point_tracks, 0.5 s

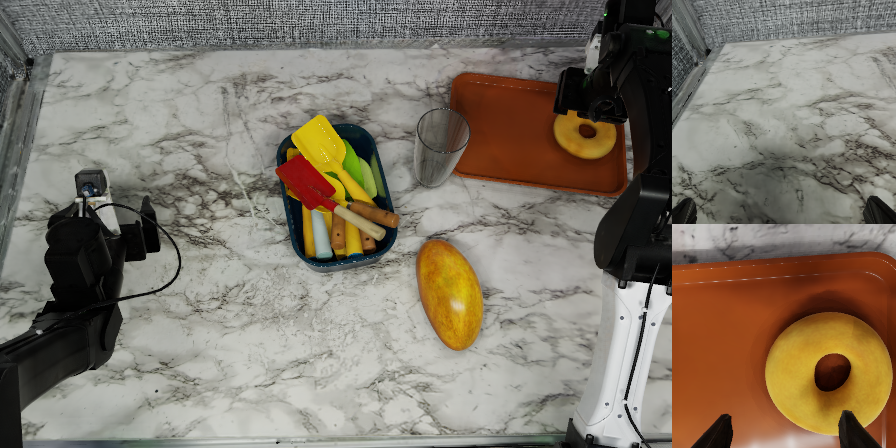R 399 -188 955, 7 10 99, 98 19 -9, 59. L -333 -26 861, -17 -64 74, 98 -7 17, 91. Camera 881, 0 -41 -91
0: (606.9, 85.0, 0.836)
1: (554.0, 105.7, 0.959)
2: (602.4, 114.1, 0.952)
10: (101.4, 262.9, 0.771)
11: (150.7, 204.4, 0.870)
12: (72.1, 209.2, 0.851)

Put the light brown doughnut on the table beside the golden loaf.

0: (592.4, 101.8, 0.897)
1: (544.5, 120.9, 1.019)
2: (589.3, 129.2, 1.012)
10: (101.3, 262.8, 0.771)
11: (150.7, 204.3, 0.870)
12: (72.1, 209.1, 0.851)
